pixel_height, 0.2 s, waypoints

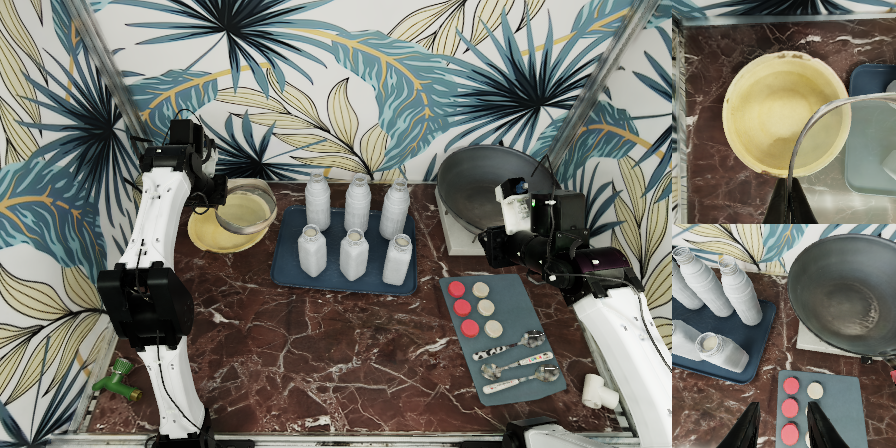R 304 597 433, -13 69 72, 98 0 18, 35. L -276 671 589, -1 89 45, 100 2 -2, 4. Camera 884, 1 79 61, 100 -1 0

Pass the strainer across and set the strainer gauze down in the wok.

R483240285501505501499 L222194260507503498496
